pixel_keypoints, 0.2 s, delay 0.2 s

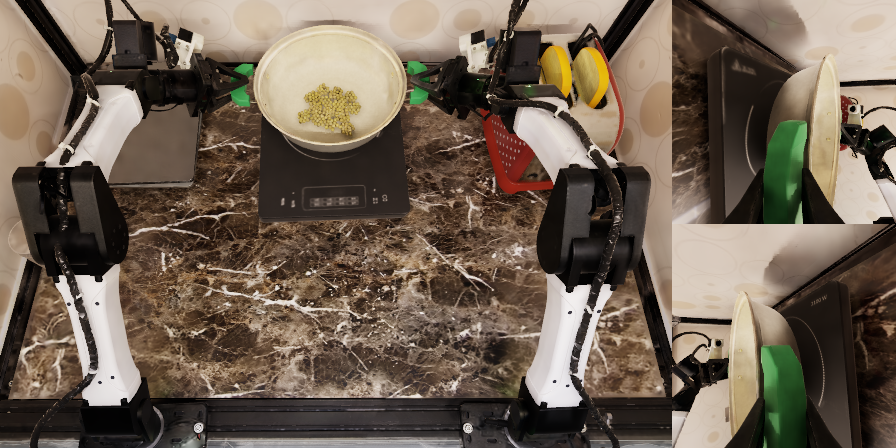R 157 -258 871, -75 -28 59, 48 38 79, 27. L -180 -255 871, 81 -18 55, 46 -38 -80, 25. Camera 847, -1 -40 -92

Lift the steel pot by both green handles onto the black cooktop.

R641316527578295528586314522 L343309527409297528403315522
